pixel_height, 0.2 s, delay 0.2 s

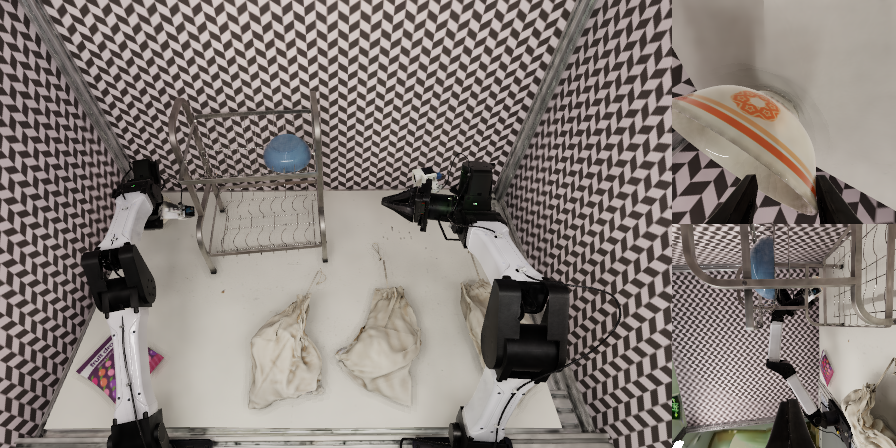R 109 603 554, -96 10 26, 10 99 -5, 0. L -546 830 698, -47 81 35, 13 46 -88, 39. Camera 889, 0 78 63, 100 1 0

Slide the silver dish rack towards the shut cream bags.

R388202287500500500500 L146219102503498492501
